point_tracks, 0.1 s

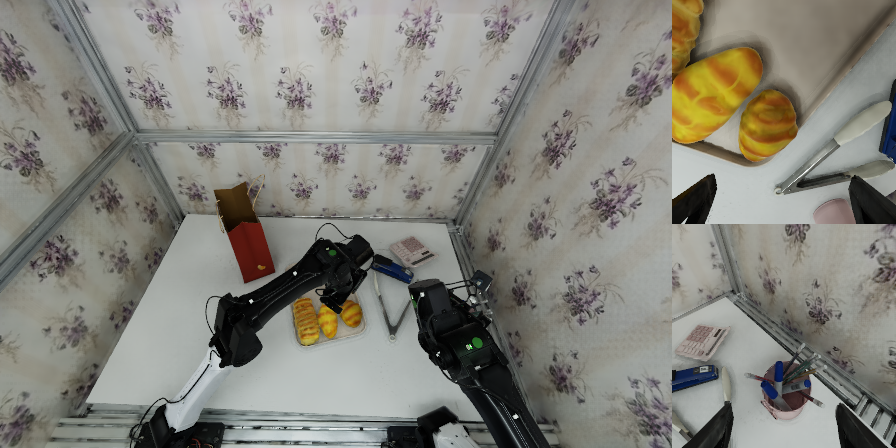R 291 180 650, 63 -13 77, 70 52 -49, 70. L 32 207 842, 17 54 83, 59 -73 35, 87. Camera 873, 1 -68 -73
0: (447.1, 325.3, 0.558)
1: (447.3, 291.3, 0.671)
2: (483.8, 317.5, 0.628)
10: (340.4, 279.3, 0.743)
11: (357.5, 280.3, 0.861)
12: (336.2, 310.0, 0.824)

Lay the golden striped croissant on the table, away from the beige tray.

0: (447.1, 325.3, 0.558)
1: (447.3, 291.2, 0.671)
2: (483.9, 317.6, 0.627)
10: (342.9, 284.0, 0.751)
11: (358.7, 286.4, 0.868)
12: (337.5, 316.1, 0.825)
